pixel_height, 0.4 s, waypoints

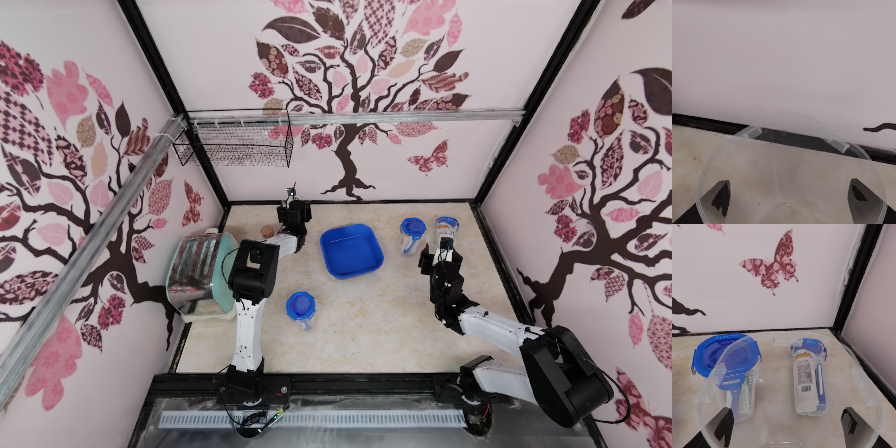R 310 719 483, 25 16 96, 97 -8 -24, 69. L -189 780 739, -24 28 93, 97 5 24, 78. Camera 910, -2 77 63, 100 2 0

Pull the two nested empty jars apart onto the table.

R485252187520569504490 L292207107508490499490
